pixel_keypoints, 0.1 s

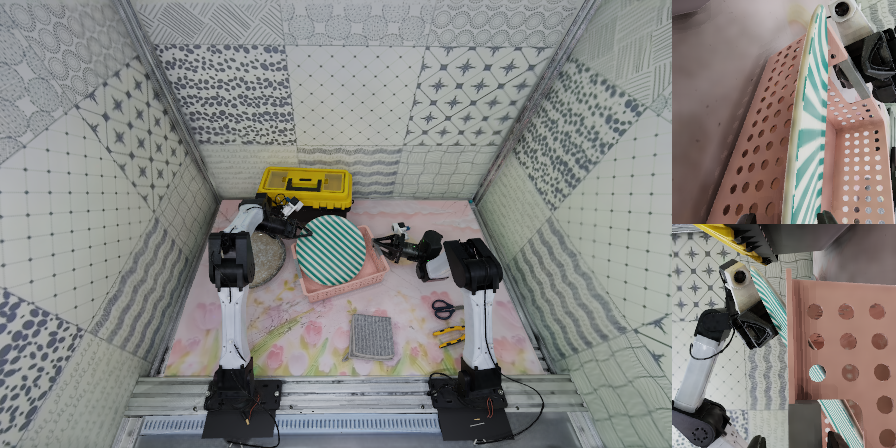R 146 70 979, -96 -21 16, -1 65 76, 30. L -104 36 982, 90 26 35, 39 -10 -92, 26. Camera 882, 1 -63 -77

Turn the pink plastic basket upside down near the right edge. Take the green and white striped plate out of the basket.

R573540500540525505540534497 L440502502474514497469515507
